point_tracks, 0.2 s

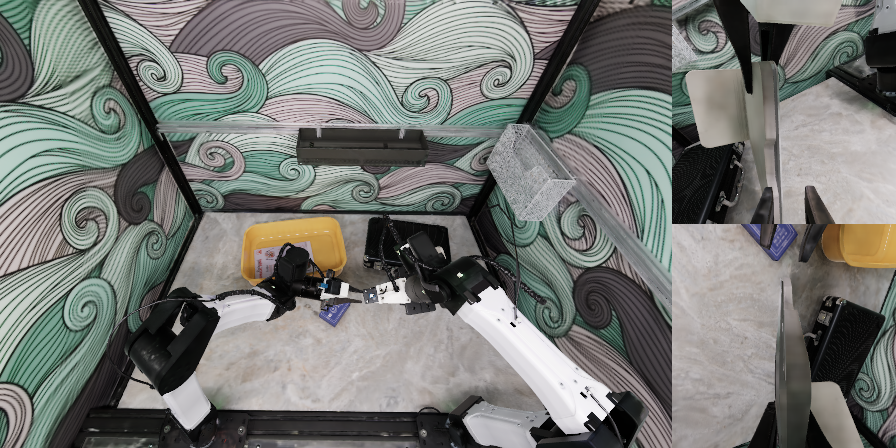R 164 163 684, -11 28 96, -15 -95 26, 14. L 55 186 721, 98 20 6, -17 93 -32, 19. Camera 852, 1 -67 -74
0: (422.7, 287.9, 0.570)
1: (404.5, 297.8, 0.680)
2: (401.5, 283.7, 0.689)
10: (311.6, 287.7, 0.715)
11: (356.3, 304.0, 0.715)
12: (358.5, 288.8, 0.728)

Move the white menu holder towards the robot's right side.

0: (423.5, 286.4, 0.567)
1: (403.9, 293.2, 0.679)
2: (402.2, 284.9, 0.684)
10: (312.3, 287.0, 0.719)
11: (356.8, 302.8, 0.719)
12: (358.9, 287.9, 0.732)
